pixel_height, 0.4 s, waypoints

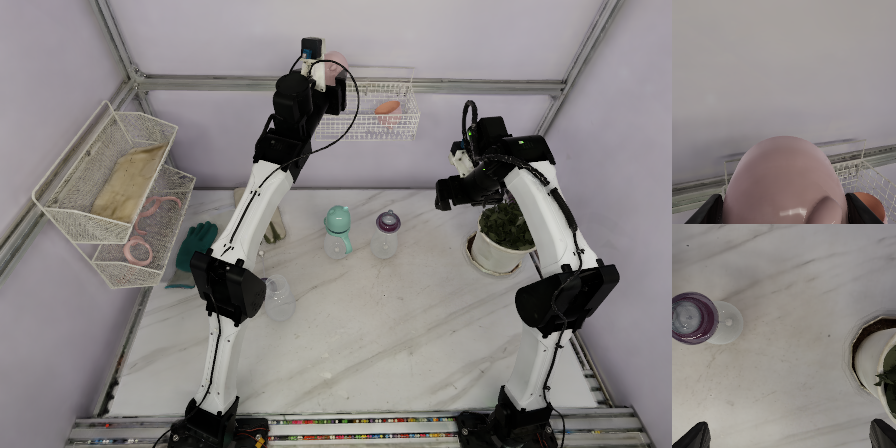R 298 597 580, -9 91 40, 98 1 19, 90. L -8 364 728, 30 -15 94, 95 -3 -31, 65. Camera 870, 2 76 65, 100 -2 0

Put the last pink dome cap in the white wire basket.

R457202273500500500501 L328086458489496502495
